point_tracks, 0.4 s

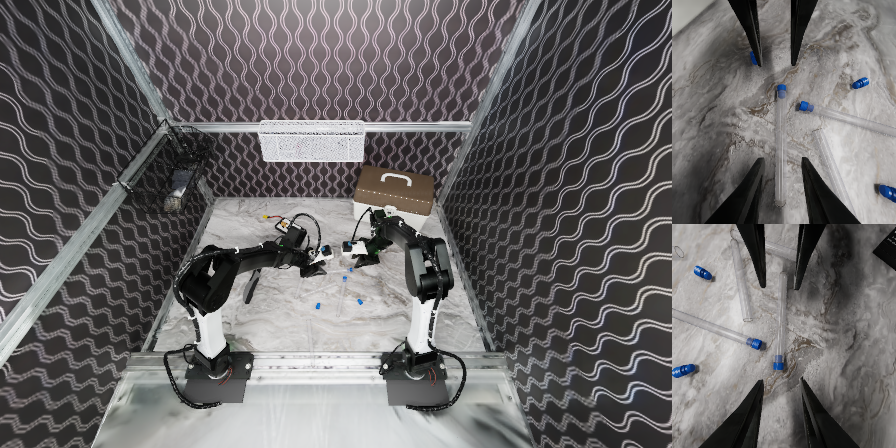R 78 146 951, -55 58 60, -16 -78 60, 37. L -51 172 944, 70 39 60, 12 76 -64, 38. Camera 891, 0 -63 -78
0: (376.0, 245.1, 0.879)
1: (357.7, 267.8, 0.934)
2: (354.6, 255.0, 0.969)
10: (298.4, 259.0, 0.872)
11: (323.6, 275.0, 0.925)
12: (322.3, 261.8, 0.962)

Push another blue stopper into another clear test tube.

0: (382.2, 235.0, 0.906)
1: (366.9, 259.2, 0.960)
2: (362.2, 249.1, 0.989)
10: (287.3, 272.8, 0.817)
11: (315.5, 283.7, 0.883)
12: (312.4, 271.9, 0.913)
